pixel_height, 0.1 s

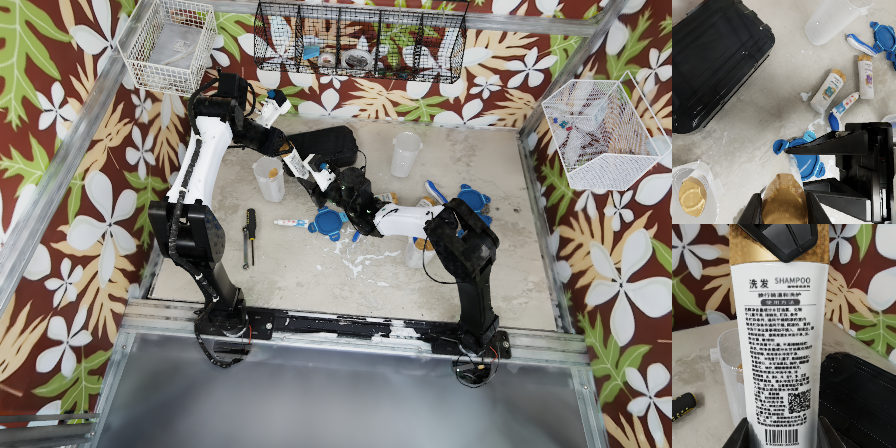R -72 775 558, -77 17 62, 61 -11 79, 38. L -115 689 580, 61 74 29, 72 -35 -60, 24. Camera 944, 1 88 47, 100 -2 0

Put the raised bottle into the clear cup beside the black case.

R305176167500500500522 L287148255499501499496
